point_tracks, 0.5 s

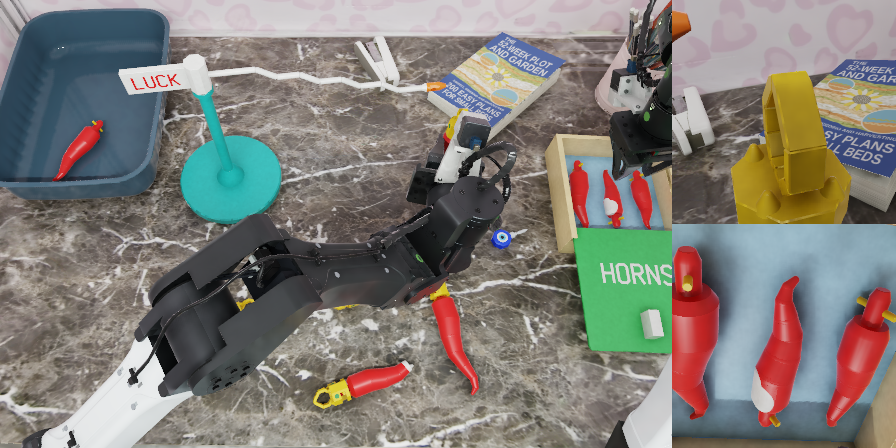R 415 -76 740, 8 52 85, 99 -12 -1, 35. L 161 -110 744, 16 -80 58, 98 19 0, 28. Camera 716, 0 -46 -89
0: (673.8, 108.3, 0.638)
1: (614.4, 171.9, 0.740)
2: (653.6, 167.0, 0.739)
10: (448.2, 212.7, 0.675)
11: (468.0, 148.5, 0.744)
12: (434.1, 142.0, 0.744)

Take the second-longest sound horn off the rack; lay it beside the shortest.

0: (673.7, 108.6, 0.638)
1: (614.3, 172.0, 0.740)
2: (653.6, 167.2, 0.739)
10: (397.1, 237.2, 0.612)
11: (423.5, 177.8, 0.695)
12: (409.5, 171.7, 0.695)
